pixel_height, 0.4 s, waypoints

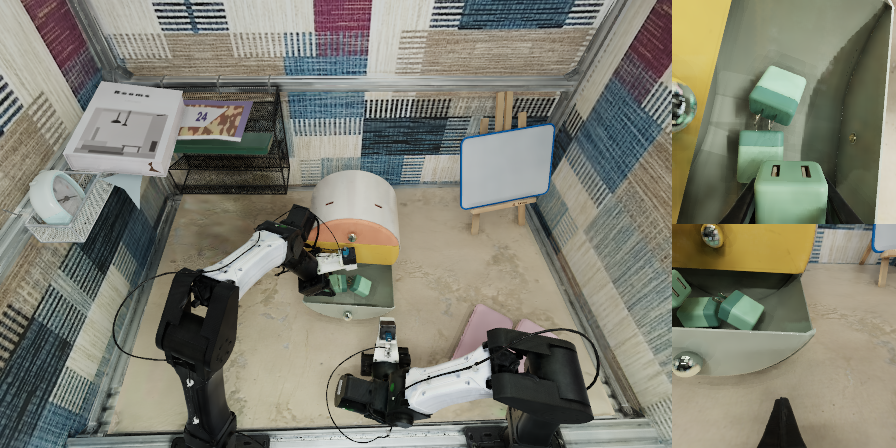R 111 816 339, 7 31 95, 100 -3 -6, 0. L -12 793 456, 54 84 2, 8 -2 -100, 41. Camera 885, 0 77 63, 100 0 0

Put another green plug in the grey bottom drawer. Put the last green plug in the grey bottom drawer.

R383334072500500502500 L334286085499500496489
